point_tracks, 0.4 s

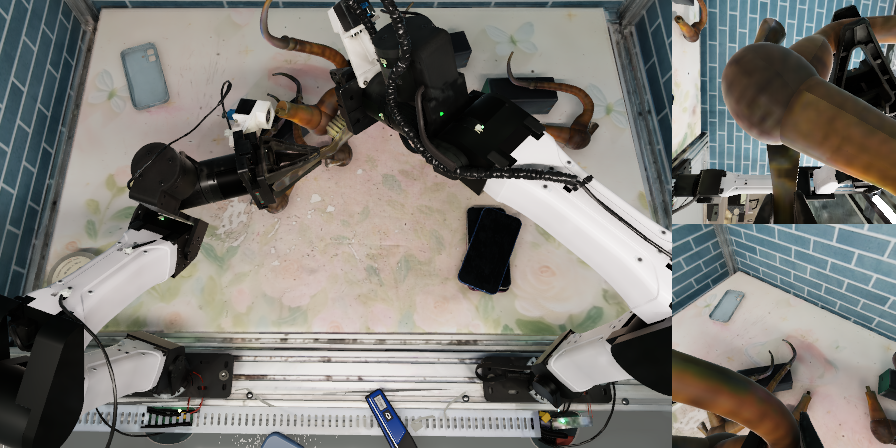R 10 -199 638, -50 -50 71, 82 -55 19, 20. L -32 -87 640, 97 -23 -2, -12 -43 -89, 14. Camera 843, -1 -34 -94
0: (397.4, 101.8, 0.553)
1: (331.0, 79.7, 0.634)
2: (355.7, 65.0, 0.641)
10: (223.0, 178.5, 0.643)
11: (309.2, 150.3, 0.625)
12: (313.5, 164.6, 0.655)

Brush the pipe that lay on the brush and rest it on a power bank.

0: (424.2, 84.9, 0.560)
1: (366.9, 57.8, 0.645)
2: (379.8, 51.6, 0.648)
10: (222.5, 178.6, 0.643)
11: (309.6, 153.5, 0.632)
12: (312.1, 162.0, 0.649)
